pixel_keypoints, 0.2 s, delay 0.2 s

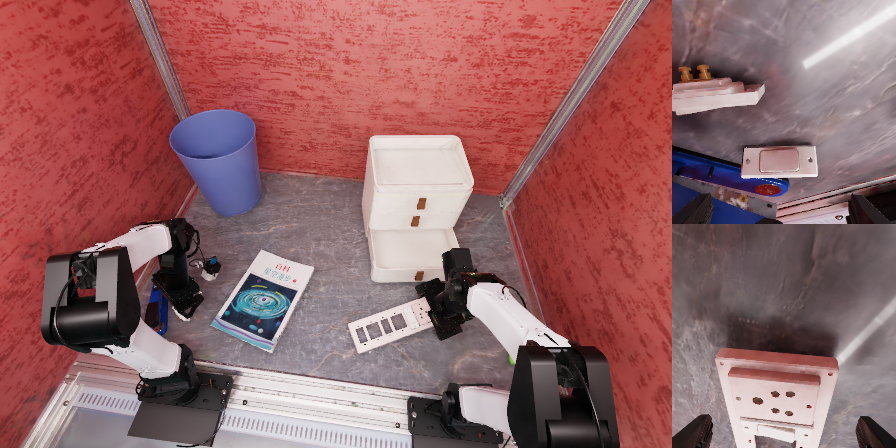R 241 234 802, -16 46 87, 35 86 -39, 83. L -407 208 801, -21 77 60, 75 52 -41, 79. Camera 821, 2 -62 -78

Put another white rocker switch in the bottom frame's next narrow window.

R614617500582603502602664498 L341578517359643515335605516
